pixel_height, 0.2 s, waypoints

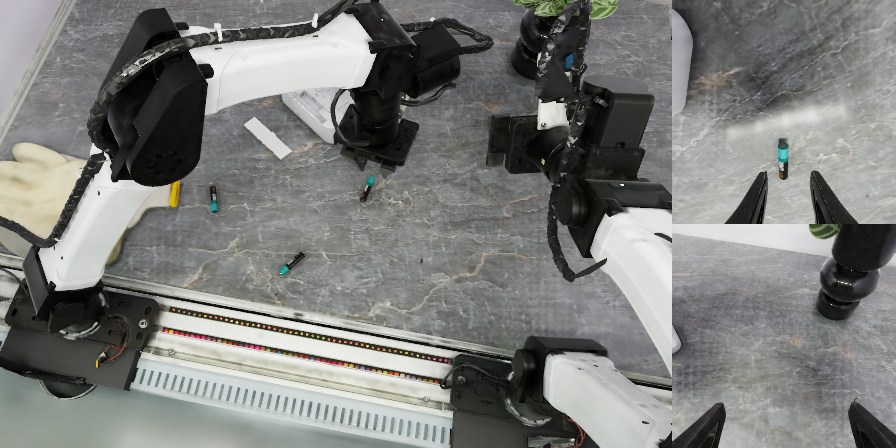R 250 565 394, -5 58 81, 100 0 7, 90. L 54 661 382, 4 100 -4, 92 -5 -39, 30. Camera 710, 0 92 40, 100 1 0

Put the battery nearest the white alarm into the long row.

R526122145500499500500 L369180021496500507501
